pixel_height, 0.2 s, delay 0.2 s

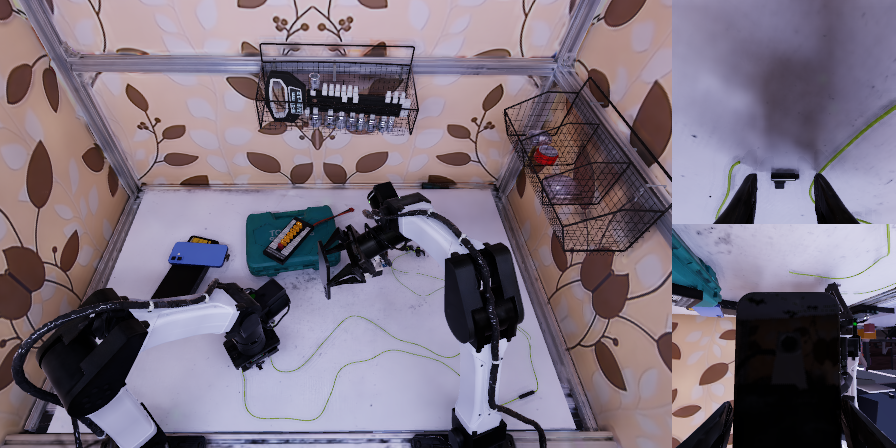R -12 718 477, -84 49 -23, 27 0 -96, 71. L -170 871 336, 0 100 0, 83 0 56, 37. Camera 895, 0 77 64, 100 -1 0

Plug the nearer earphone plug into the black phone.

R329267177500500500479 L257360015498501502499
